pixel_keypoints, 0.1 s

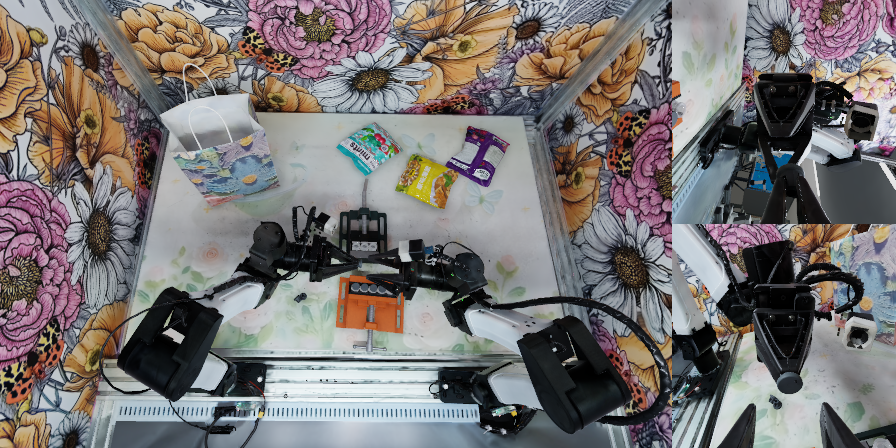R 80 94 753, -99 -13 6, 14 -82 56, 42. L 34 84 749, 99 11 1, 7 -55 -83, 9. Camera 912, 1 -35 -94

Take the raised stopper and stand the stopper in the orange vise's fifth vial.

R590572495533579493534544485 L459551495516556496515562490
